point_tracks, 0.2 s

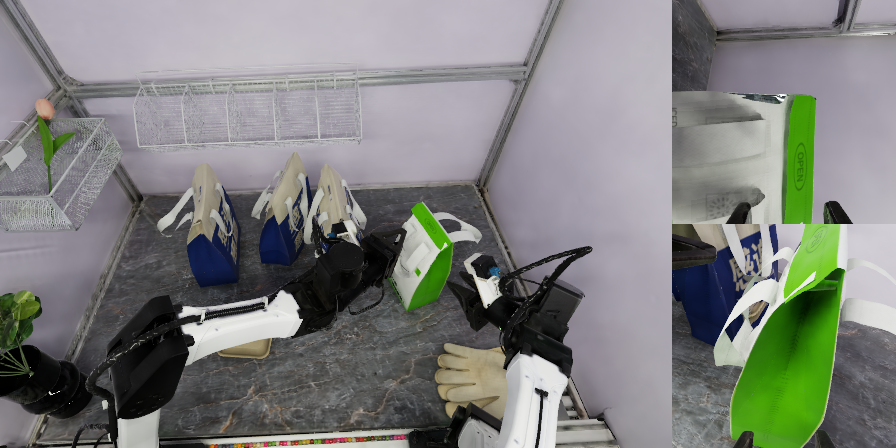R 251 118 709, -48 -40 78, 82 -52 24, 29. L 128 35 709, 69 -49 53, 8 -68 -73, 39. Camera 824, -2 -64 -77
0: (509.9, 317.1, 0.615)
1: (449.8, 288.3, 0.703)
2: (467.5, 274.9, 0.715)
10: (360.0, 274.3, 0.645)
11: (401.5, 231.4, 0.687)
12: (395.4, 249.9, 0.730)

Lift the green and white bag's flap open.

0: (519.0, 309.4, 0.602)
1: (456.4, 278.7, 0.686)
2: (474.7, 263.9, 0.696)
10: (366.4, 274.2, 0.648)
11: (406.9, 229.9, 0.687)
12: (401.4, 248.5, 0.731)
